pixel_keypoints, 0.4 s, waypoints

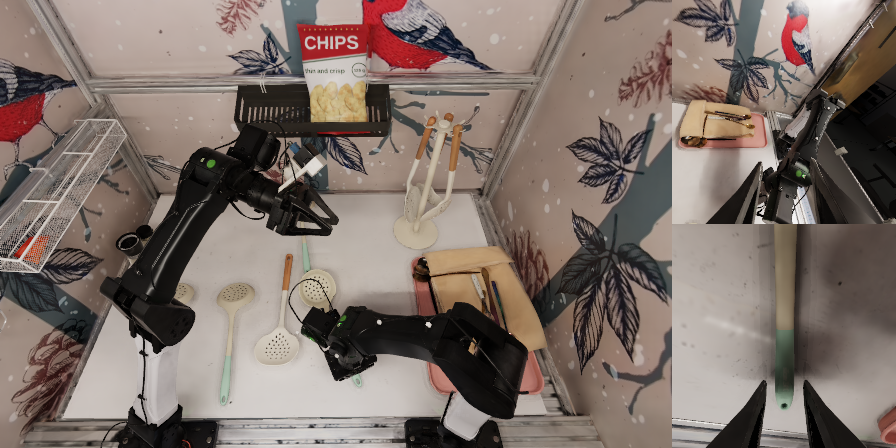R 36 336 824, 6 57 82, 92 -36 18, 38. L -15 0 602, 90 42 -9, -25 35 -90, 45. Camera 874, 0 -64 -77

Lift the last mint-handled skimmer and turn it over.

R513691514502718512527702513 L431457500486511496496490504
